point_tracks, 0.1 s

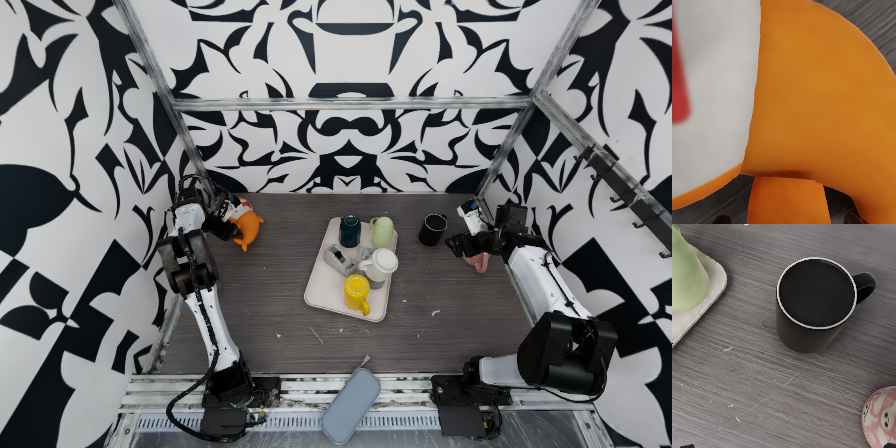R 376 43 863, -24 -4 97, 92 -32 21, 82. L -380 23 1045, 29 23 93, 81 46 -36, 54. Camera 885, 1 -63 -78
0: (490.0, 242.2, 0.746)
1: (445.7, 243.9, 0.852)
2: (473.7, 232.7, 0.873)
10: (210.0, 222.6, 0.933)
11: (239.6, 235.0, 1.031)
12: (226.1, 225.6, 1.058)

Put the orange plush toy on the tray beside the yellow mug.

0: (509.0, 251.6, 0.765)
1: (461.8, 248.5, 0.868)
2: (490.3, 237.4, 0.891)
10: (209.8, 222.5, 0.933)
11: (239.4, 234.9, 1.031)
12: (226.0, 225.4, 1.058)
